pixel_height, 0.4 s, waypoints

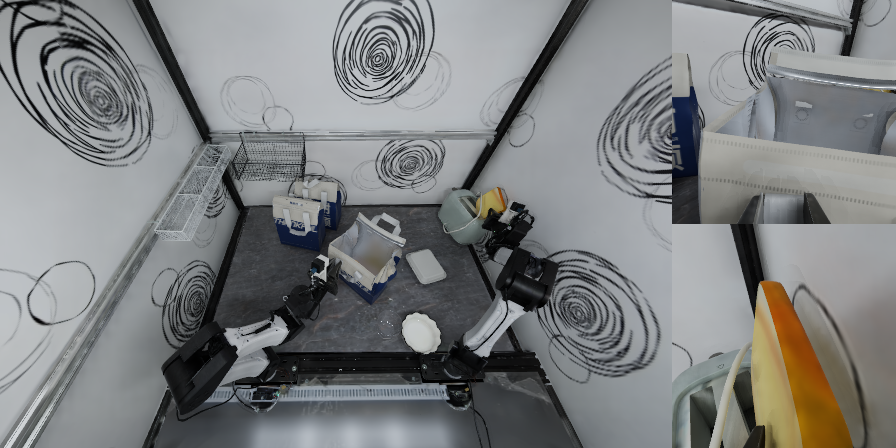R 666 696 639, 23 7 97, 96 17 -24, 24. L 2 666 378, 54 -5 84, 83 -12 -54, 22. Camera 901, 0 77 64, 100 0 0

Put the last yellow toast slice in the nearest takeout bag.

R492210216496479497477 L335263236502499499490
